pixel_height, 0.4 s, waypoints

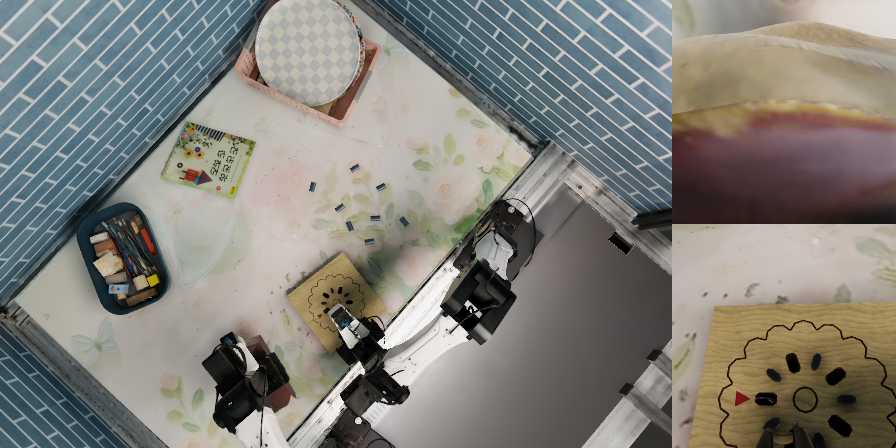R 7 1205 -101, -51 66 56, 77 6 64, 11. L -167 1182 -223, 1 100 -1, 84 0 54, 75. Camera 1283, 0 100 9, 100 0 0

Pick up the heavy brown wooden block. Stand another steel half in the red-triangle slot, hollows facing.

R336320067514500507497 L262376101500500500459
